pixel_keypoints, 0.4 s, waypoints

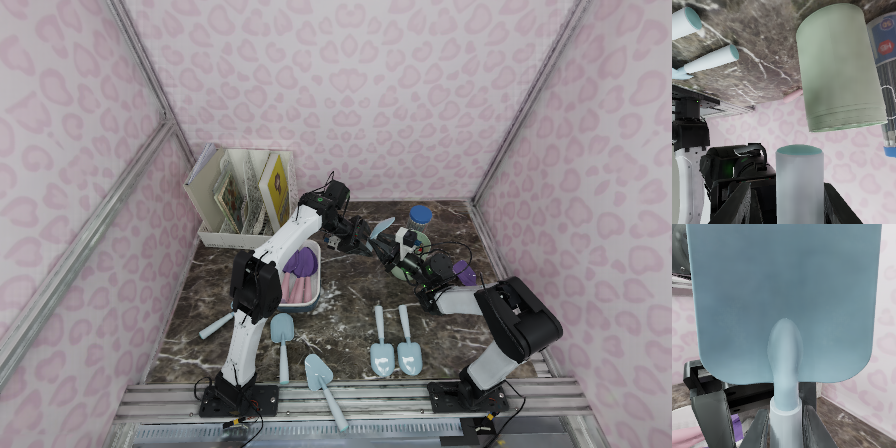R 110 39 798, -80 -58 16, 58 -66 48, 19. L 102 68 834, 78 50 37, 27 -80 53, 45. Camera 894, 1 -64 -77

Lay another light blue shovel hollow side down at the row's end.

R573558500537525506540516494 L503502498536517497533542504
